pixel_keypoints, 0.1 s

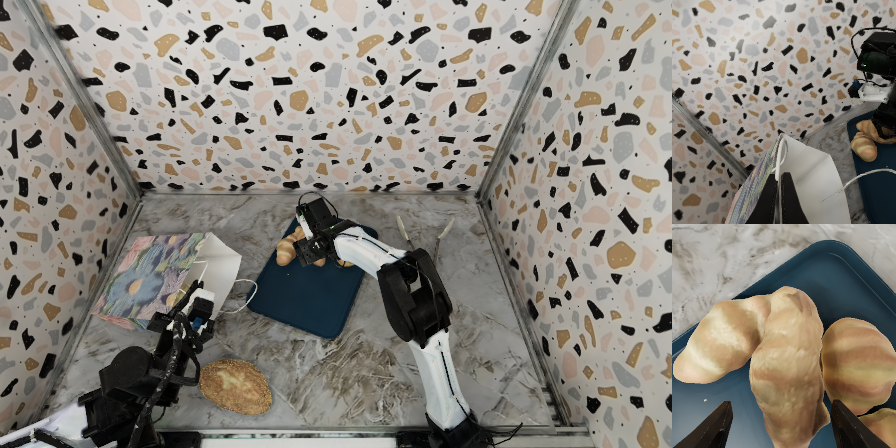R -66 68 1010, -29 17 94, 86 -38 34, 72. L -264 120 683, 10 -81 58, 81 40 42, 3. Camera 879, 1 -65 -76

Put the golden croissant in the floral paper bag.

R486538521459553520490532520 L338691499366597498356593502
